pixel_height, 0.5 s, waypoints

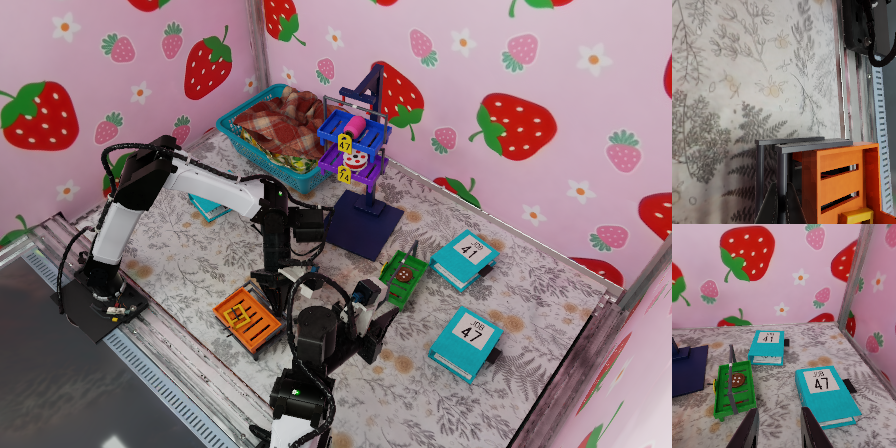R 81 797 492, 71 17 68, 69 0 -72, 29. L -127 962 591, 2 73 -68, -60 -54 -59, 6. Camera 1025, -1 76 65, 100 1 0

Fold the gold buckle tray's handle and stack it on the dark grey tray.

R386308228500500500501 L276311060500500505494
